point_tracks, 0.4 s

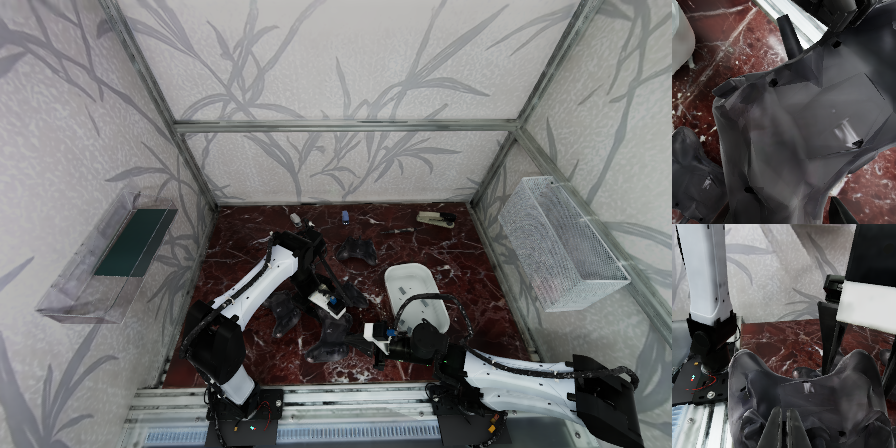R 32 286 675, -98 -7 19, 17 -78 60, 2. L -31 238 752, 40 79 46, -67 60 -45, 52. Camera 912, 0 -62 -79
0: (399.1, 347.7, 0.653)
1: (348.5, 345.1, 0.668)
2: (349.7, 335.9, 0.682)
10: (304.8, 280.3, 0.697)
11: (315.4, 321.0, 0.736)
12: (333.5, 301.4, 0.768)

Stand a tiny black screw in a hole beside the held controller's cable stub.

0: (398.2, 346.8, 0.651)
1: (347.5, 343.7, 0.667)
2: (348.7, 335.3, 0.679)
10: (304.8, 280.3, 0.697)
11: (320.8, 315.3, 0.745)
12: (328.6, 306.9, 0.759)
